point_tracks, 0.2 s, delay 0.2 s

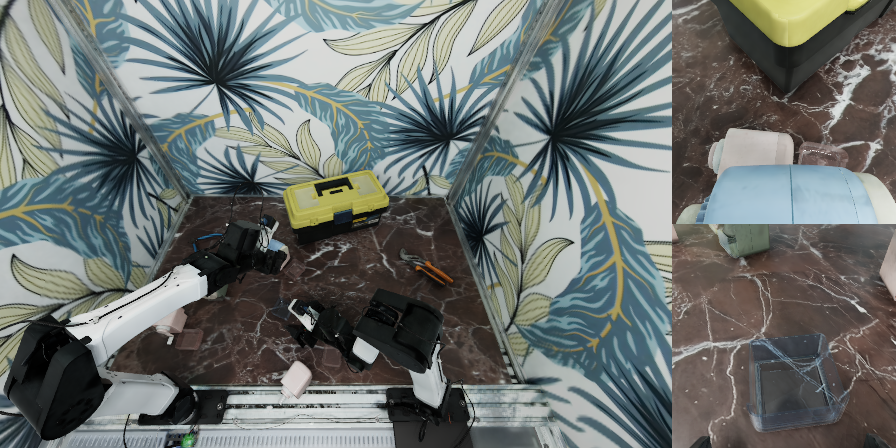R -121 280 766, -80 -12 58, 49 -68 54, 75. L -190 84 753, 25 -4 97, 92 32 -22, 80. Camera 801, 1 -62 -78
0: (326.9, 331.5, 0.696)
1: (286.3, 331.3, 0.740)
2: (304.6, 303.5, 0.792)
10: (248.3, 259.4, 0.637)
11: (286.7, 258.1, 0.742)
12: (257.6, 246.5, 0.764)

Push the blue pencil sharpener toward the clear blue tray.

0: (326.9, 331.5, 0.696)
1: (286.2, 331.4, 0.740)
2: (304.7, 303.4, 0.792)
10: (231.1, 279.5, 0.634)
11: (268.9, 272.1, 0.738)
12: (253.0, 263.3, 0.755)
